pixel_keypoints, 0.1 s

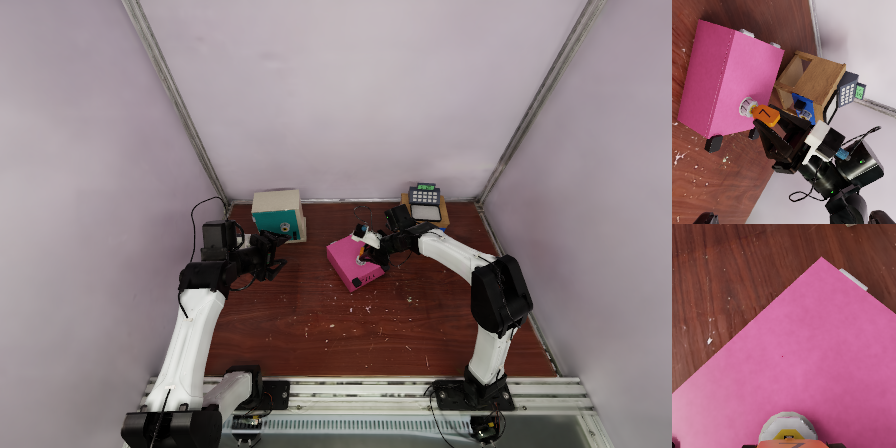R 92 100 895, -66 32 68, 28 -74 62, 29. L -139 72 713, 62 -13 78, 22 -92 -32, 69. Camera 873, -2 -64 -77

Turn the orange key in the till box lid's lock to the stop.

R556530500527548510528541490 L402561480443512474438557497
